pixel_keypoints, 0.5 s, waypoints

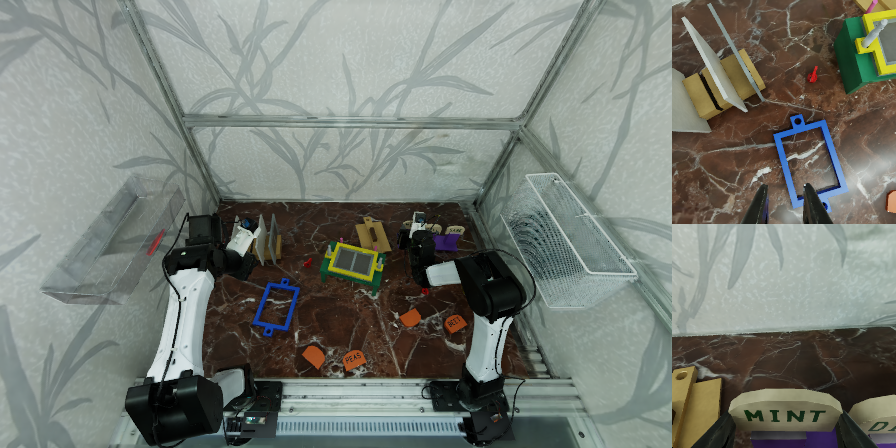R 279 15 1005, 9 -59 80, 100 7 -6, 63. L -237 105 760, 24 13 96, 90 35 -27, 22. Camera 886, 1 -64 -77

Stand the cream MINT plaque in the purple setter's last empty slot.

R579538506568506504580506507 L388556500423561498409551501
